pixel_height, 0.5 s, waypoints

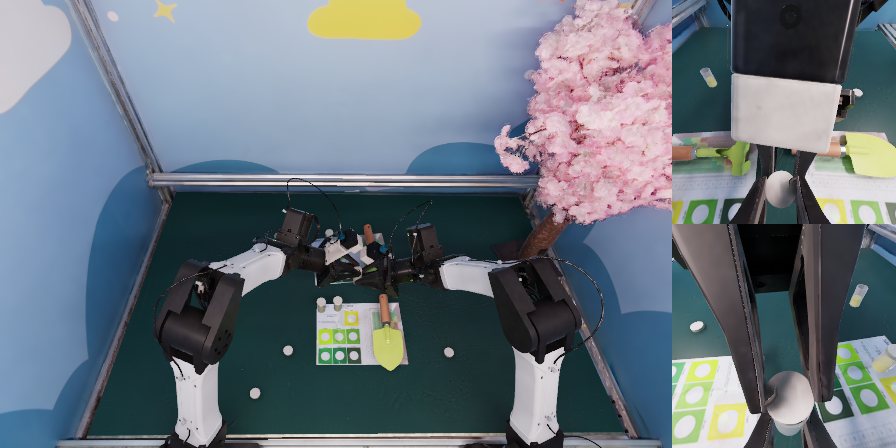R 70 811 512, -90 42 8, 8 -1 100, 19. L 55 770 510, 88 47 8, 9 0 -100, 22. Camera 895, 1 76 65, 100 -1 0

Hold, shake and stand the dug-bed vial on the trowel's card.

R360276092503500503487 L353274108497498503487
